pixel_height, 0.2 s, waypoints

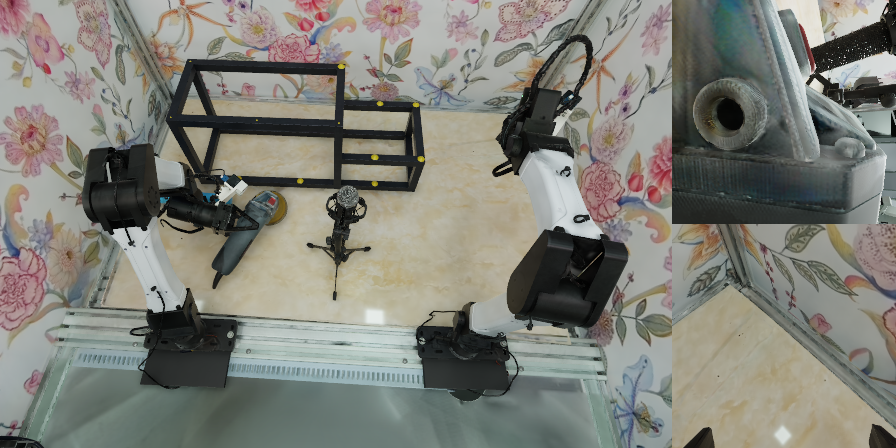R 447 610 538, 56 60 57, 68 5 -73, 81. L -199 780 411, 94 31 -13, 27 -92 -28, 58. Camera 848, 1 88 48, 100 -1 0

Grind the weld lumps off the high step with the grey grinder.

R534143238500500500501 L253234054496502501459
